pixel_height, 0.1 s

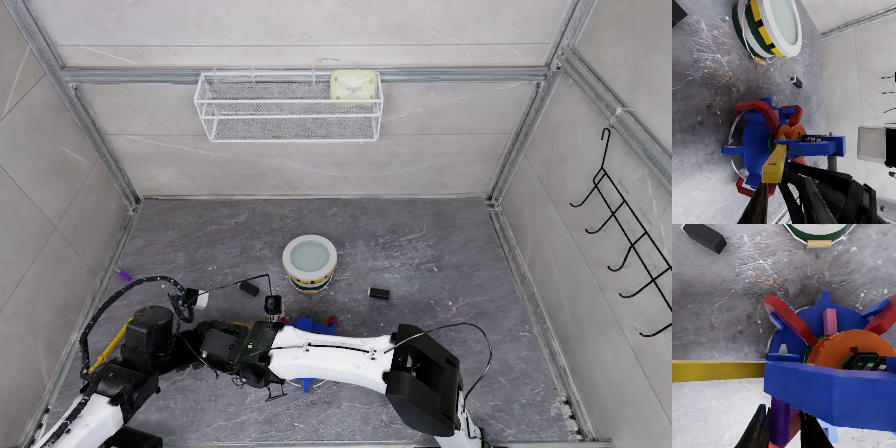R -116 781 317, 3 86 50, 100 -3 -1, 22. L -196 741 339, 74 45 50, 54 -84 -4, 21. Camera 885, 0 76 65, 100 0 0

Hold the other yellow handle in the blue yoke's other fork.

R277351130500501503499 L230339152497503501499
